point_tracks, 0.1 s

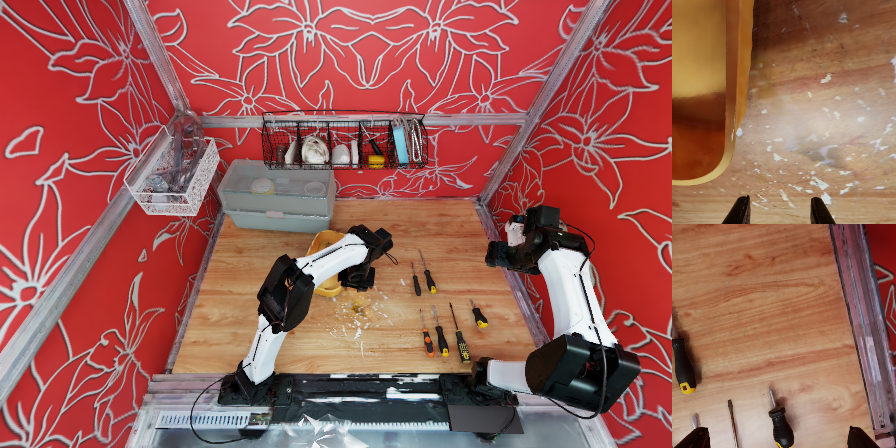R 478 107 783, 12 27 96, 97 18 -17, 70. L 52 201 864, -11 64 76, 98 21 -4, 32. Camera 890, -1 -64 -77
0: (525.2, 254.8, 0.668)
1: (485.5, 258.2, 0.790)
2: (519.2, 264.6, 0.775)
10: (358.8, 267.8, 0.772)
11: (360.3, 289.1, 0.863)
12: (344.2, 285.5, 0.864)

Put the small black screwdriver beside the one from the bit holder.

0: (525.1, 254.8, 0.668)
1: (485.5, 258.2, 0.790)
2: (519.1, 264.6, 0.775)
10: (345.0, 259.7, 0.771)
11: (347.1, 281.7, 0.862)
12: (331.2, 277.0, 0.866)
